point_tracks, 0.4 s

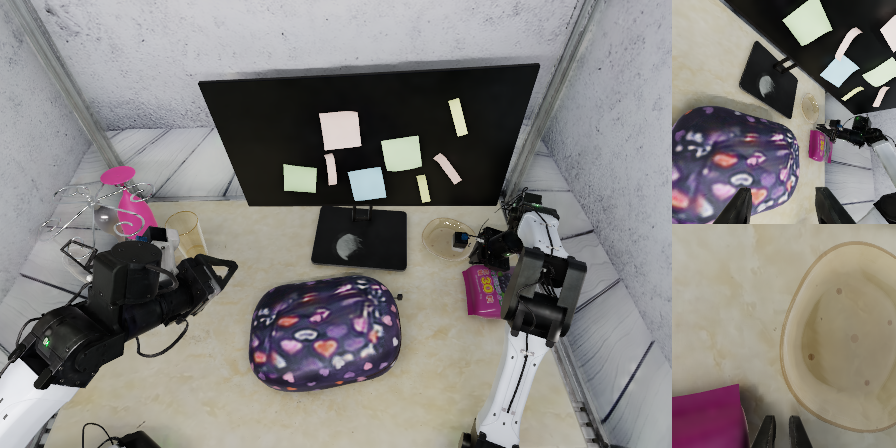R 361 91 1024, -35 37 86, 12 -89 44, 7. L -193 85 666, 48 -22 85, 64 -57 -51, 39. Camera 888, -3 -65 -76
0: (507.4, 243.7, 0.921)
1: (474.3, 263.7, 1.018)
2: (473.9, 254.0, 1.030)
10: (162.1, 301.6, 0.564)
11: (231.4, 265.2, 0.650)
12: (214.3, 282.9, 0.681)

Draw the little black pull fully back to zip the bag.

0: (506.8, 247.7, 0.914)
1: (473.4, 267.7, 1.010)
2: (472.7, 258.4, 1.021)
10: (162.1, 301.6, 0.564)
11: (231.5, 265.1, 0.650)
12: (214.2, 283.0, 0.681)
